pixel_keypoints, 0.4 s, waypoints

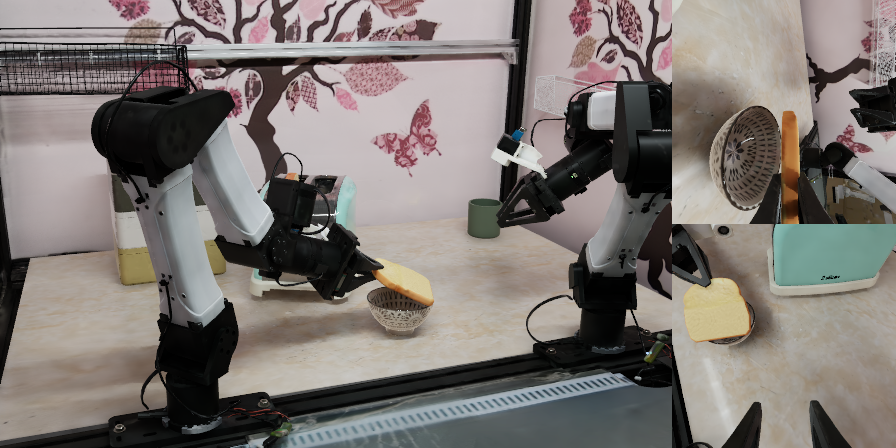R 279 -11 1173, -77 55 33, 20 -27 94, 37. L 58 71 1100, 77 19 60, 43 -86 -27, 10. Camera 488, 0 -96 -28

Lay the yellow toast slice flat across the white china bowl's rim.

R731428500668497498667482502 L476551502540563505534579502
